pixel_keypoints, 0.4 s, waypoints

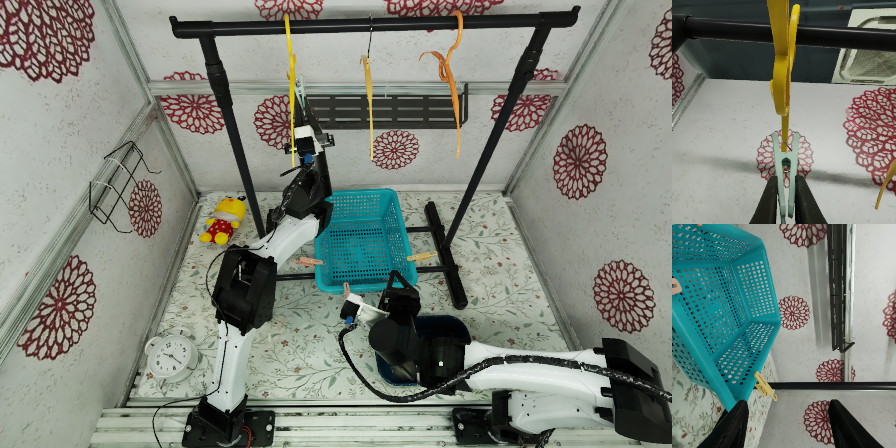R 121 135 733, -4 -66 75, 16 -75 -64, 59. L -68 -240 673, -17 -93 -31, 99 -16 -5, 12. Camera 895, 0 -64 -77

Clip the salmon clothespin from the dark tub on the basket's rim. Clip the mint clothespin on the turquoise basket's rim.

R600615502593562498615530482 L499433494498351568487352562
